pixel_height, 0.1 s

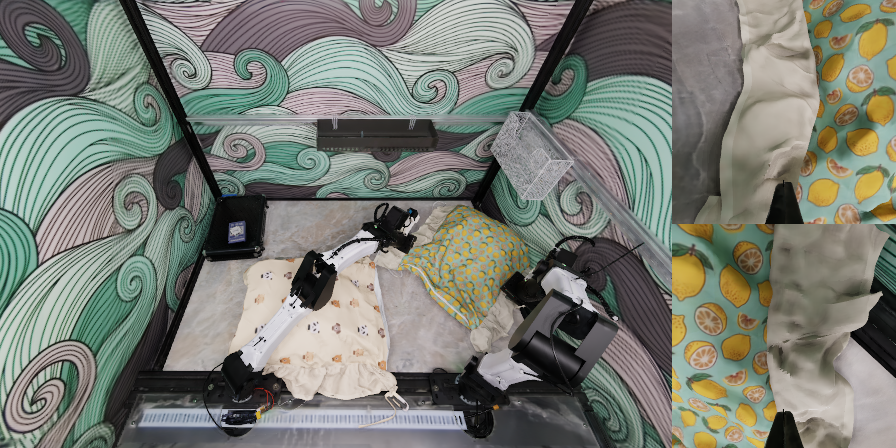R 526 786 388, 5 95 31, 65 21 -73, 0. L 263 804 612, 65 67 37, 65 -23 -72, 0. Camera 866, -1 75 66, 100 1 0

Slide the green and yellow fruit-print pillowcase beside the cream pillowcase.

L410241067501500499500
